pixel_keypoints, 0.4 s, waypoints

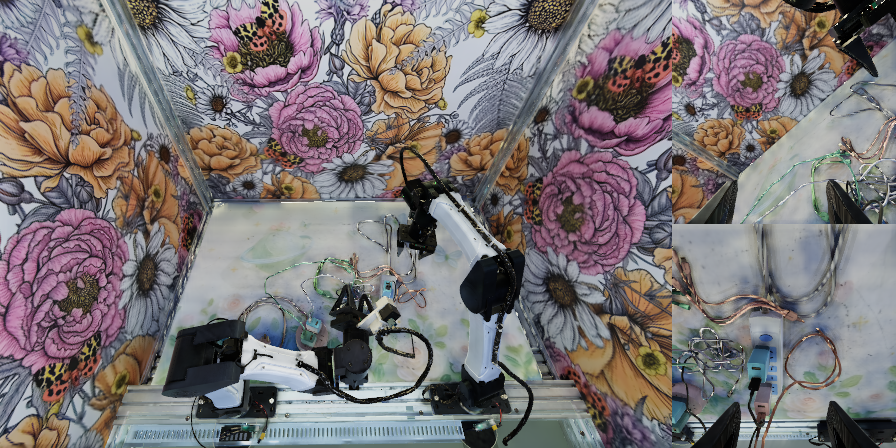R 221 91 858, -10 70 70, 98 17 -3, 59. L 48 174 702, 5 -76 65, 69 50 53, 62. Camera 887, 1 -64 -76

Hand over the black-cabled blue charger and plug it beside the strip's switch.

done
